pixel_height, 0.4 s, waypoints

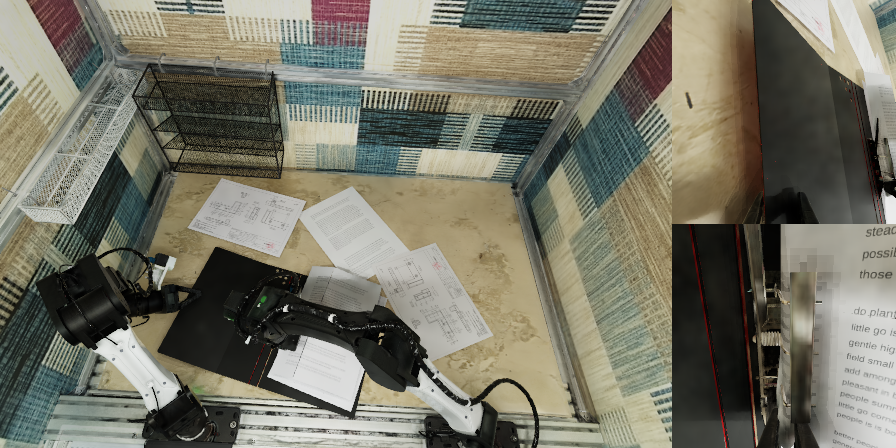R -104 942 310, 5 99 15, 95 0 -30, 8. L -345 943 422, 77 49 42, 62 -73 -28, 18. Camera 967, 2 82 57, 100 -3 0

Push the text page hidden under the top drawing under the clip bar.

R281348025493500501492 L194294024500500499496
